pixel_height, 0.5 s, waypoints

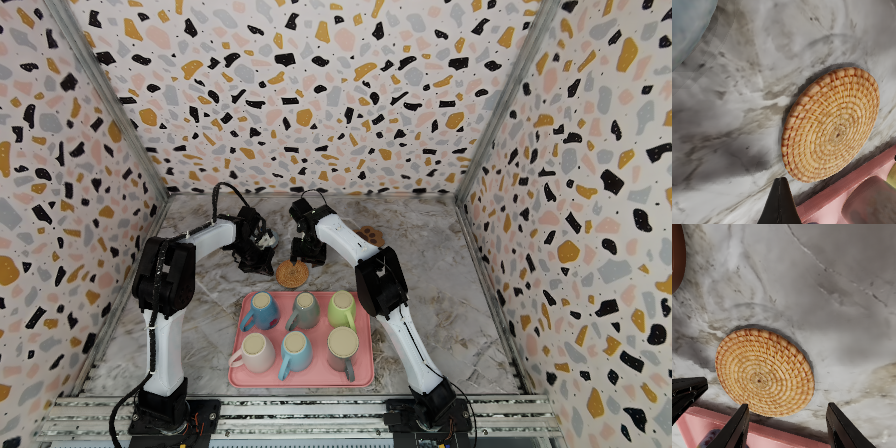R -82 834 546, -26 97 4, 97 26 2, 56. L -189 859 525, 42 91 -4, 90 -42 -13, 0. Camera 886, 2 76 65, 100 -2 0

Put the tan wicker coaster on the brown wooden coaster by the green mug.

R302266050495501498499 L268267043504484491500
